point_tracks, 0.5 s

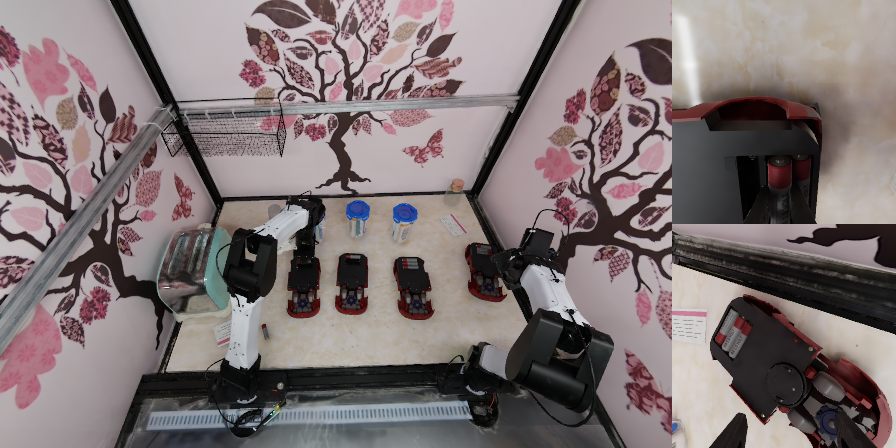R 513 137 827, 28 15 95, 37 90 -25, 55. L -111 124 940, -10 66 74, -2 -75 67, 13. Camera 860, -3 -65 -76
0: (518.0, 269.1, 0.713)
1: (497.8, 257.4, 0.836)
2: (510.5, 280.3, 0.817)
10: (304.7, 238.0, 0.851)
11: (304.4, 255.7, 0.951)
12: (303.9, 263.7, 0.928)

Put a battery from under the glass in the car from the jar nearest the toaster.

0: (518.0, 269.1, 0.713)
1: (497.7, 257.4, 0.836)
2: (510.5, 280.4, 0.817)
10: (304.3, 237.5, 0.839)
11: (304.0, 256.3, 0.937)
12: (303.7, 261.2, 0.924)
